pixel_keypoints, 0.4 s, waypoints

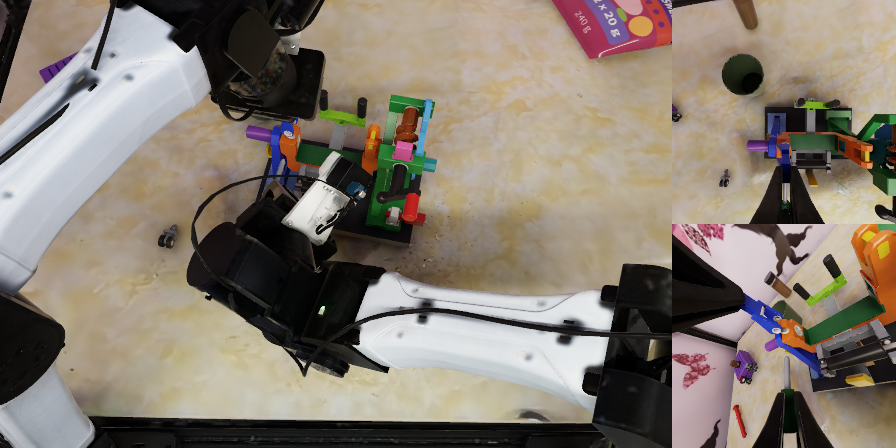R -68 -34 636, -16 -66 74, 69 46 56, 11. L -57 -141 613, 10 -1 99, 98 19 -10, 7. Camera 712, -1 -41 -91

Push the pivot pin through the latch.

R451567500434449505447462495 L423271502459316502441312501
